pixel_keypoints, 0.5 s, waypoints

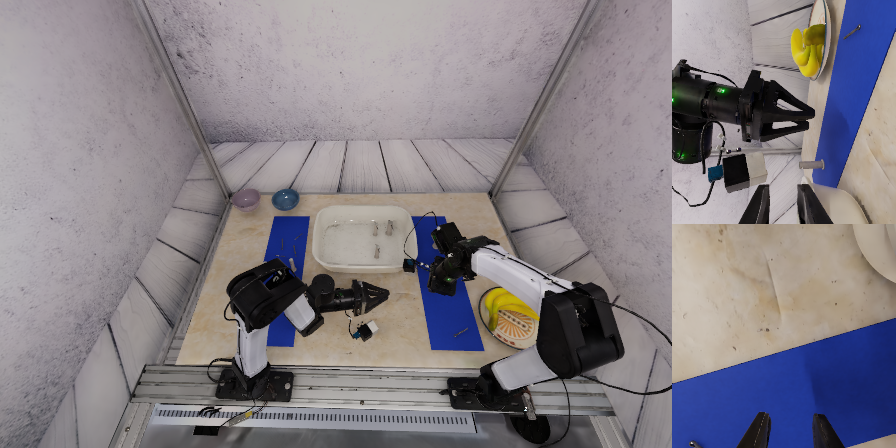R 293 184 854, -9 51 85, 30 -80 52, 24. L 135 201 796, 99 -9 8, 0 66 75, 16. Camera 862, -4 -65 -76

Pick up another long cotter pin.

R640618472628653462621636462 L506613500547609496548602504
